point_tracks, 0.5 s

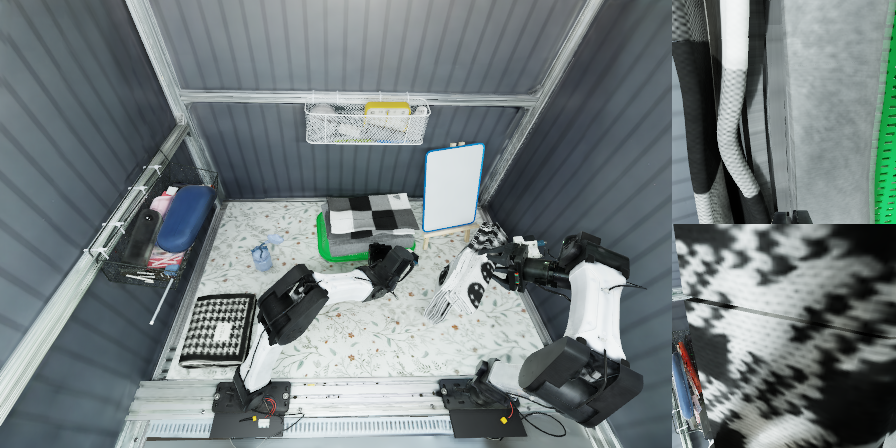R 384 98 703, -68 -8 73, 37 82 44, 50. L 133 73 900, -1 -47 88, 1 88 47, 0. Camera 864, 1 -65 -76
0: (542.9, 272.0, 0.616)
1: (483.6, 251.5, 0.687)
2: (487.1, 272.2, 0.718)
10: (382.1, 268.7, 0.794)
11: (376.2, 248.8, 0.905)
12: (376.6, 243.7, 0.895)

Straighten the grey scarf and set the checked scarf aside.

0: (542.9, 271.9, 0.615)
1: (483.9, 253.2, 0.689)
2: (486.8, 270.5, 0.716)
10: (380.6, 271.0, 0.801)
11: (374.4, 252.1, 0.913)
12: (374.9, 246.9, 0.905)
